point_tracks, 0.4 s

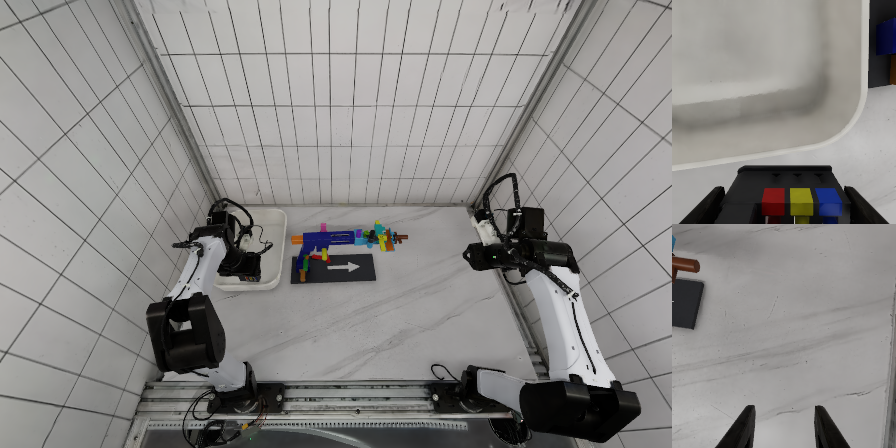R 377 84 748, -11 10 99, 98 -13 12, 35. L -276 151 851, 10 49 86, 99 1 -12, 65. Camera 893, 0 -65 -76
0: (504.7, 255.1, 0.629)
1: (463.8, 255.9, 0.744)
2: (482.4, 253.0, 0.751)
10: (231.1, 257.5, 0.747)
11: (260.7, 272.8, 0.846)
12: (234.8, 272.0, 0.856)

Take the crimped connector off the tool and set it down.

0: (504.7, 255.1, 0.629)
1: (463.7, 255.9, 0.744)
2: (482.5, 253.0, 0.751)
10: (236.1, 247.7, 0.781)
11: (254.1, 263.9, 0.884)
12: (240.6, 268.1, 0.876)
